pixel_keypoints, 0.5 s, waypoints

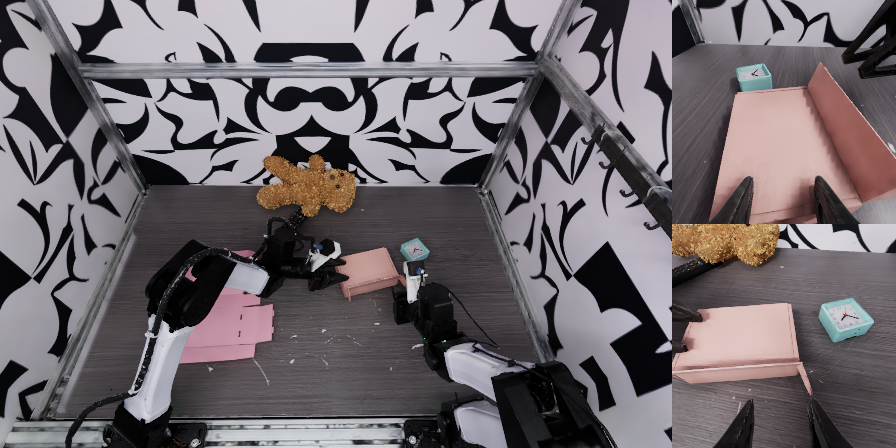R 164 161 891, -22 -34 91, 97 -14 18, 39. L 17 123 961, 94 10 33, 13 78 -61, 45. Camera 878, 1 -63 -78

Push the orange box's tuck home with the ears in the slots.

R596641506561604505585596507 L462569505506587511503561507
